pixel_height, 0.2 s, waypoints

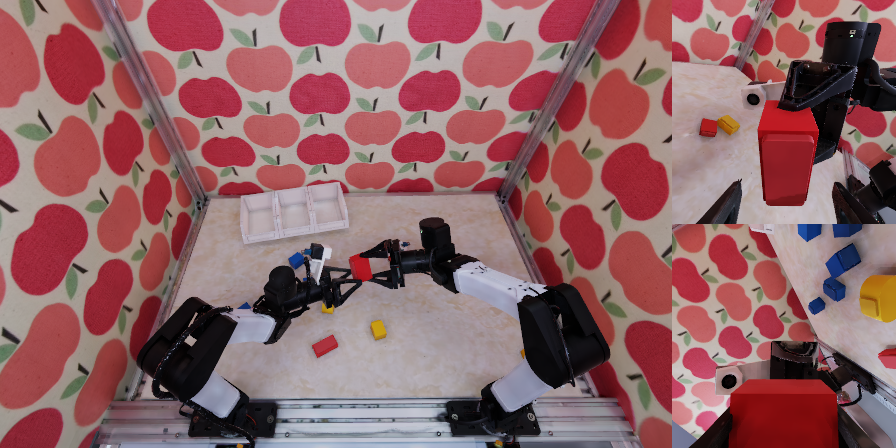R 63 688 432, -97 25 5, 20 85 -49, 63. L 23 704 410, 93 5 37, 33 -54 -77, 64. Camera 883, -2 77 64, 100 2 0

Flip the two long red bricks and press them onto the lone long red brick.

R367267195500500500488 L358269190505497497501
